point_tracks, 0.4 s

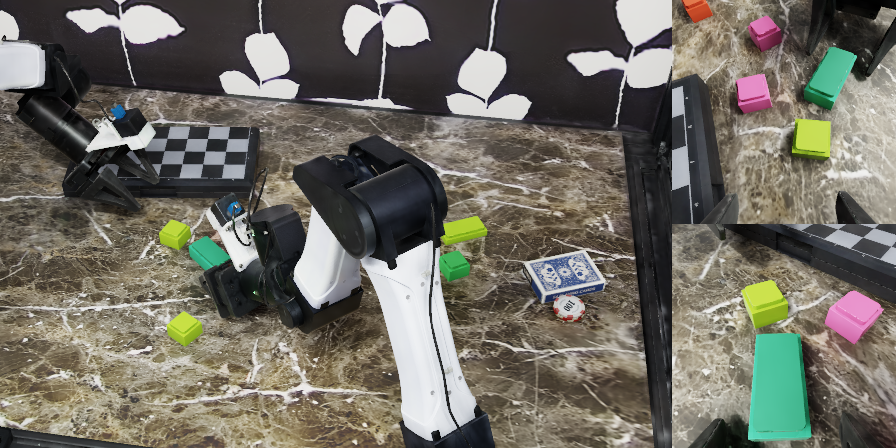R -148 62 1311, -57 -9 81, 76 -44 48, 67. L -275 -49 1360, 74 62 28, -33 68 -65, 57. Camera 937, 0 -74 -67
0: (272.7, 282.1, 1.213)
1: (200.4, 284.8, 1.290)
2: (252.4, 255.2, 1.332)
10: (71.7, 134.3, 1.327)
11: (128.1, 207.3, 1.335)
12: (153.1, 171.5, 1.385)

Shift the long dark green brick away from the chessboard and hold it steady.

0: (266.4, 278.9, 1.218)
1: (193.1, 278.7, 1.293)
2: (245.9, 249.1, 1.336)
10: (79.9, 136.0, 1.327)
11: (128.6, 213.0, 1.324)
12: (158.6, 181.4, 1.375)
